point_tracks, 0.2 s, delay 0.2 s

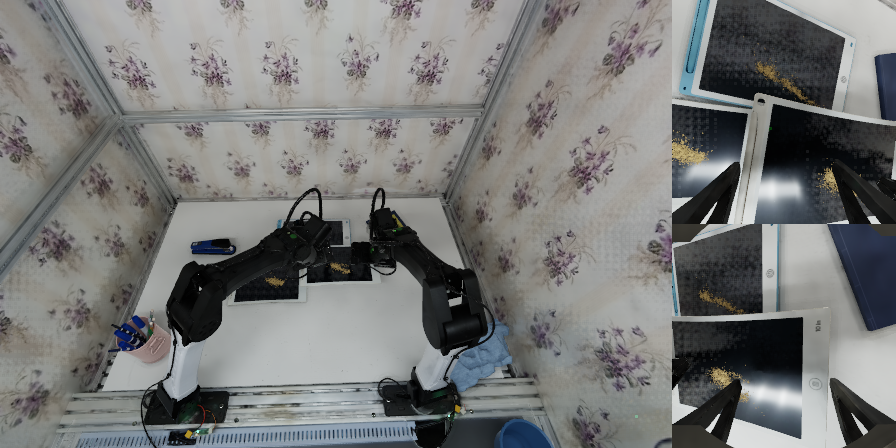R 97 116 947, -27 33 90, 96 12 24, 90. L -74 113 943, 10 24 97, 95 -31 -3, 90. Camera 894, 1 -63 -77
0: (381.4, 250.9, 0.838)
1: (349.9, 258.5, 0.933)
2: (382.0, 261.6, 0.960)
10: (305.2, 254.1, 0.827)
11: (329.2, 253.9, 0.941)
12: (296.6, 264.5, 0.944)

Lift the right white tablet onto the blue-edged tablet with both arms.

0: (362.9, 231.4, 0.864)
1: (331.9, 237.3, 0.956)
2: (362.7, 242.2, 0.990)
10: (295.2, 233.8, 0.846)
11: (324.8, 235.7, 0.950)
12: (293.5, 244.8, 0.970)
